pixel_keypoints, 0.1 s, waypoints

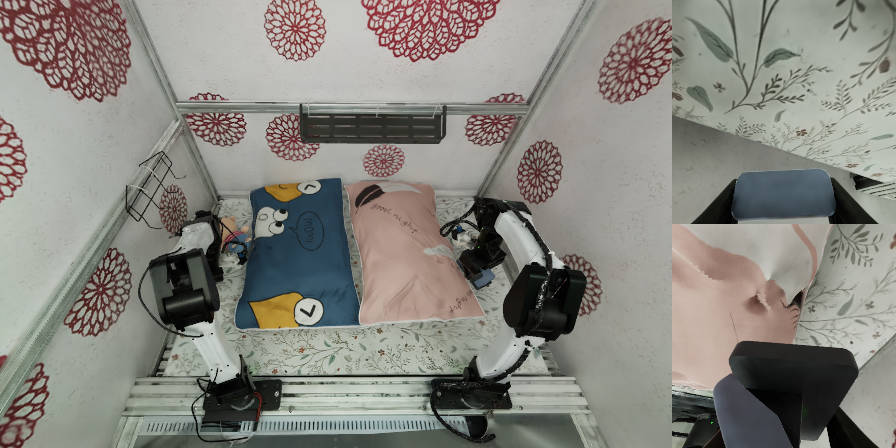R 422 144 848, 8 71 69, 92 -33 23, 52. L -416 175 904, -36 68 64, 47 72 -50, 60. Camera 892, 1 -64 -77

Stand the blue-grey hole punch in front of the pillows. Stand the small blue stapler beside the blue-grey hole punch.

R646537461627582471642567471 L376550480379596493371568482
